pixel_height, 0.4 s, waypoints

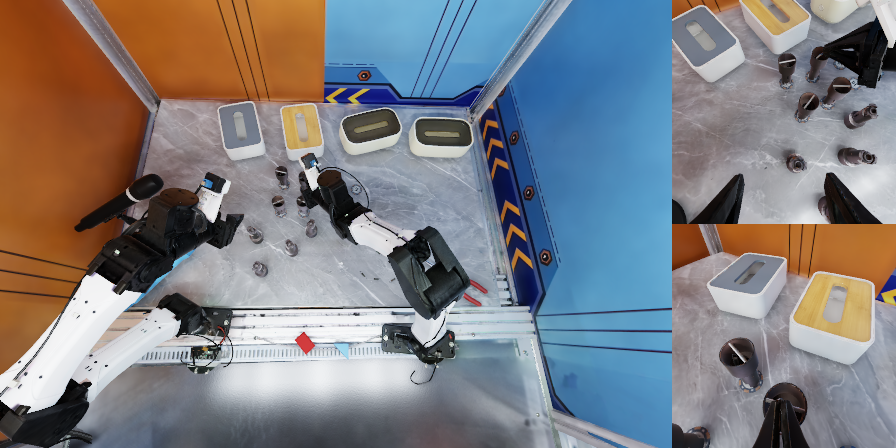R -47 741 404, -52 45 73, 82 0 58, 4. L -218 635 248, 30 71 63, 91 0 -42, 59. Camera 849, 5 94 33, 100 -5 0

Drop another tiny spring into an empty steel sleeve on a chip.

R306178108500501500512 L228213214500501500501
